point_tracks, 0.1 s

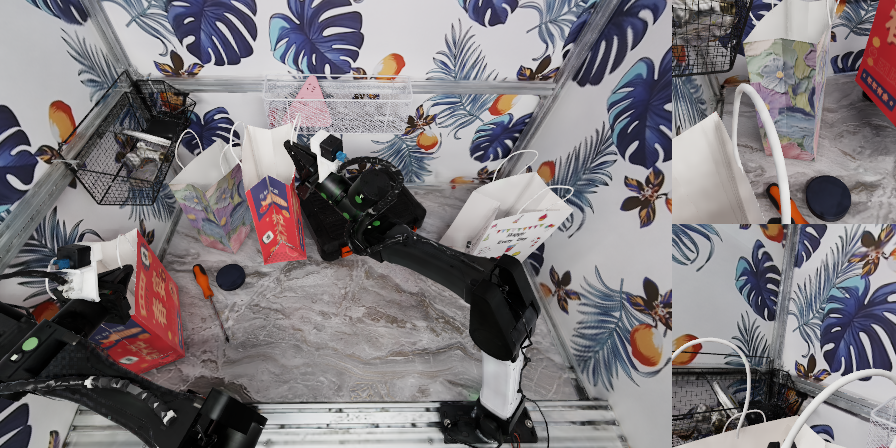R -88 -149 590, -74 -68 -2, 62 -69 38, 3. L -390 89 564, 8 -54 84, 99 12 -2, 3. Camera 808, 2 -63 -78
0: (336.1, 189.1, 0.593)
1: (286.7, 150.6, 0.586)
2: (294.6, 143.7, 0.595)
10: (74.4, 324.9, 0.464)
11: (132.2, 272.6, 0.564)
12: (120.2, 271.2, 0.565)

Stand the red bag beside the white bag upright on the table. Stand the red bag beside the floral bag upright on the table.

0: (336.1, 189.1, 0.593)
1: (287.1, 150.2, 0.587)
2: (294.1, 144.1, 0.594)
10: (74.5, 324.8, 0.464)
11: (131.5, 272.5, 0.564)
12: (121.0, 271.2, 0.564)
